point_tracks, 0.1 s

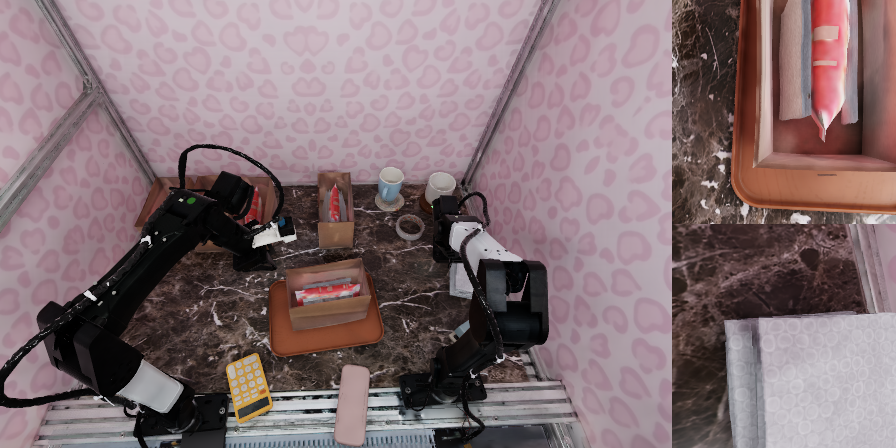R 346 92 914, 46 34 82, 88 -6 -47, 0. L -150 82 743, 47 46 75, 19 78 -60, 39. Camera 881, 1 -61 -79
0: (451.1, 244.5, 0.815)
1: (454.3, 256.6, 0.918)
2: (461.8, 256.5, 0.909)
10: (233.9, 237.0, 0.653)
11: (271.7, 270.7, 0.726)
12: (269.9, 249.0, 0.761)

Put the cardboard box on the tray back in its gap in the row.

10: (241.0, 235.2, 0.664)
11: (278.2, 266.0, 0.740)
12: (276.0, 247.2, 0.770)
